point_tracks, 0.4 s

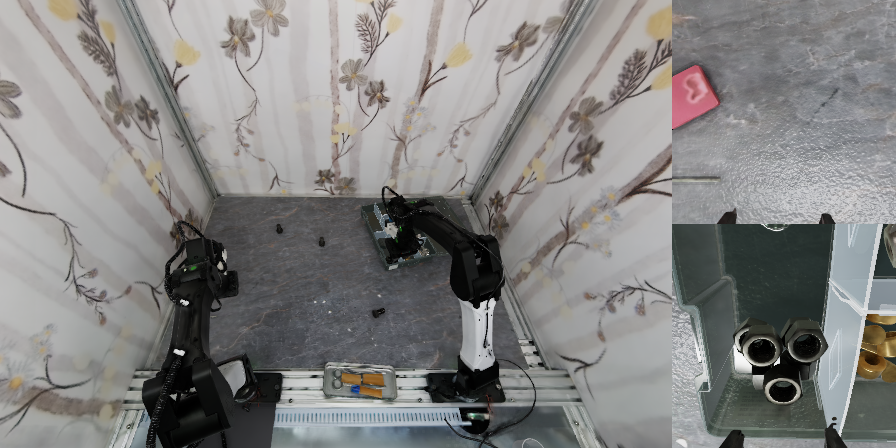R 218 118 959, -2 65 76, 96 -21 20, 36. L -321 188 806, -7 30 95, 98 -13 12, 40. Camera 884, 2 -63 -77
0: (405.4, 236.7, 0.868)
1: (390.9, 259.6, 0.954)
2: (405.3, 255.9, 0.965)
10: (212.5, 283.9, 0.692)
11: (237.5, 286.2, 0.809)
12: (216.6, 289.4, 0.802)

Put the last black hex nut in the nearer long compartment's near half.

0: (436.2, 230.6, 0.795)
1: (406.6, 242.8, 0.901)
2: (431.1, 236.9, 0.918)
10: (212.5, 283.9, 0.692)
11: (237.5, 286.1, 0.809)
12: (216.5, 289.4, 0.802)
